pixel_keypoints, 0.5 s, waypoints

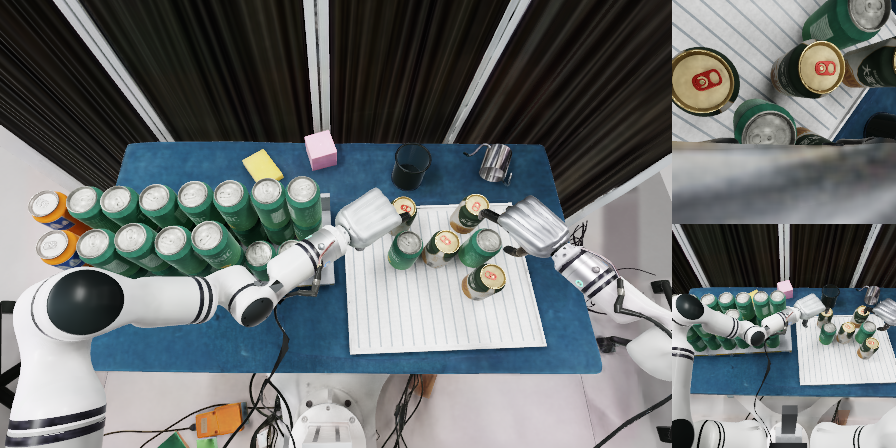R 332 19 742, -34 28 90, -62 -78 0, 75, tips -27 81 134, -36 142 143, -42 84 99, -60 84 95, -65 80 62. L 89 17 718, 33 39 86, 83 -55 -7, 86, tips 19 76 138, 31 150 143, 34 83 89, 46 79 72, 62 74 65. Camera 861, 0 -38 -93

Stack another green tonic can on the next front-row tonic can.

R712490505678544503646487504t500501499i500500500m500500500r500500500 L562486548595499542549543542i500499500
